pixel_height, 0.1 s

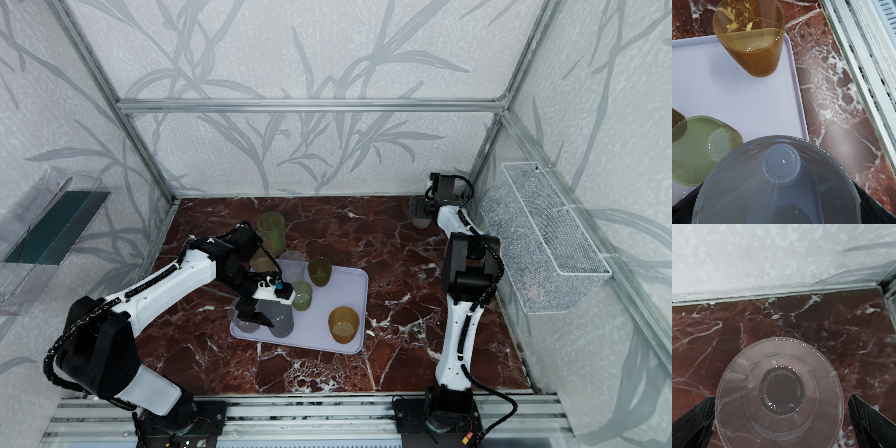R 316 793 725, 6 72 70, 100 0 -9, 95. L -151 744 336, 54 82 -18, -30 -2 -96, 82. Camera 883, 0 77 64, 100 0 0

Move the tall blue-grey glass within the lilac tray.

R425208073499499500501 L278309126502500500493
